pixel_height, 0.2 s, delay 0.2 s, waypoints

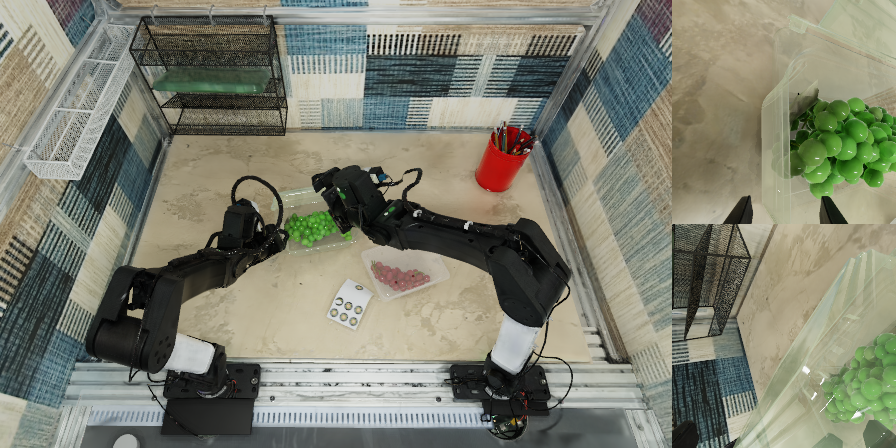R -31 741 555, -48 52 71, 43 84 -33, 90. L -153 860 511, 39 68 62, 80 -59 14, 38. Camera 925, -1 84 54, 100 1 0

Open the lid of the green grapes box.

R327194185500499500500 L278238066503499501501
